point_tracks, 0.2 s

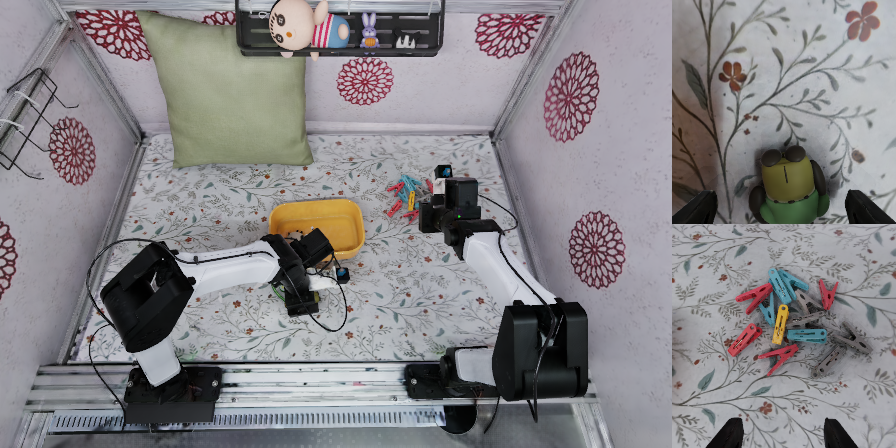R 234 -32 895, -6 -21 97, 100 -5 5, 46. L -72 174 898, 16 48 86, 15 85 -50, 77. Camera 890, 1 -51 -86
0: (450.0, 221.1, 0.778)
1: (418.7, 211.7, 0.894)
2: (445.2, 210.3, 0.897)
10: (294.1, 277.5, 0.795)
11: (308.9, 314.4, 0.874)
12: (304.5, 276.6, 0.923)

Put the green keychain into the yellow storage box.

0: (449.9, 221.2, 0.779)
1: (418.5, 211.8, 0.894)
2: (445.2, 210.4, 0.897)
10: (294.1, 281.0, 0.802)
11: (307.5, 317.7, 0.880)
12: (303.6, 279.8, 0.930)
